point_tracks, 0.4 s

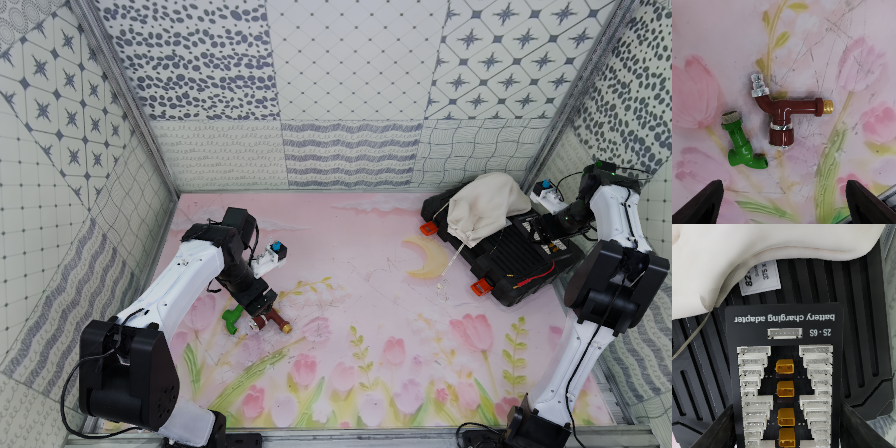R 530 31 947, -8 40 91, 95 -24 19, 67. L -184 164 833, 11 55 83, 72 53 -45, 86. Camera 883, 0 -64 -77
0: (575.8, 216.3, 0.838)
1: (529.5, 240.3, 0.939)
2: (558.4, 232.0, 0.956)
10: (235.6, 273.4, 0.733)
11: (268.8, 312.1, 0.809)
12: (239.3, 283.0, 0.856)

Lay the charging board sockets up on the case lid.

0: (575.9, 220.4, 0.856)
1: (536.5, 241.1, 0.961)
2: (551.1, 237.1, 0.971)
10: (235.6, 273.3, 0.733)
11: (269.0, 312.2, 0.808)
12: (239.3, 282.8, 0.857)
